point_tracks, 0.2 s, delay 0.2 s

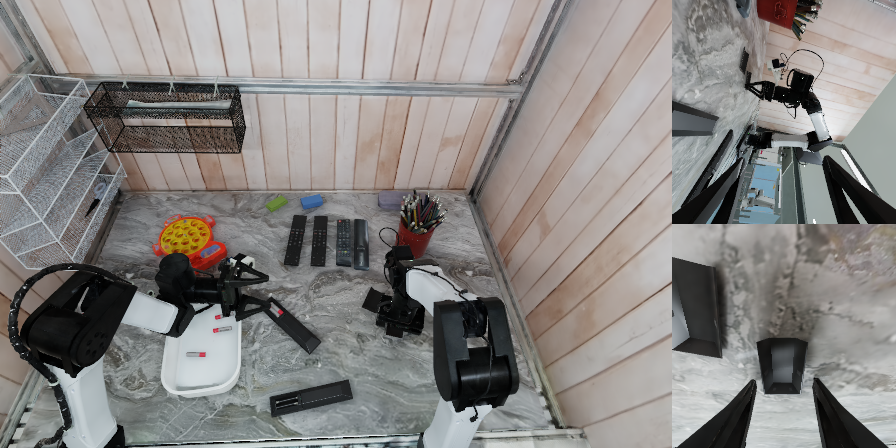R 146 254 914, -3 64 77, 97 19 -12, 59. L -158 151 825, 100 4 1, 4 -82 -58, 81. Camera 879, 3 -64 -77
0: (404.4, 304.8, 0.822)
1: (380.0, 324.4, 0.919)
2: (412.1, 331.6, 0.910)
10: (209.5, 290.3, 0.824)
11: (262.5, 275.5, 0.796)
12: (265.7, 308.2, 0.854)

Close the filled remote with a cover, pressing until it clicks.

0: (404.4, 304.7, 0.822)
1: (384.9, 325.5, 0.918)
2: (407.1, 330.4, 0.911)
10: (209.5, 290.3, 0.824)
11: (262.4, 275.3, 0.796)
12: (265.8, 308.4, 0.855)
